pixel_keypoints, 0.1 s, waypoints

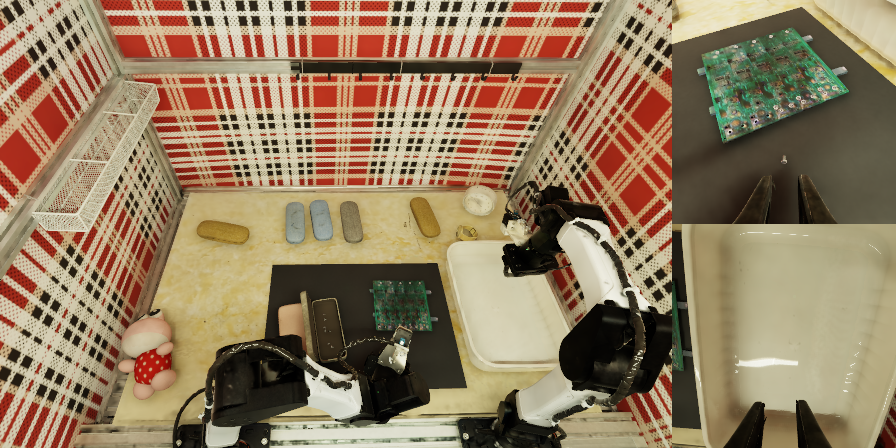R 420 113 848, -3 51 86, 99 -8 9, 20. L 140 307 851, 34 -25 91, 90 36 -23, 19. Camera 895, 1 -64 -77

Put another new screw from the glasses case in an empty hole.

R701537500665572499684570500 L550735505569691503551679505
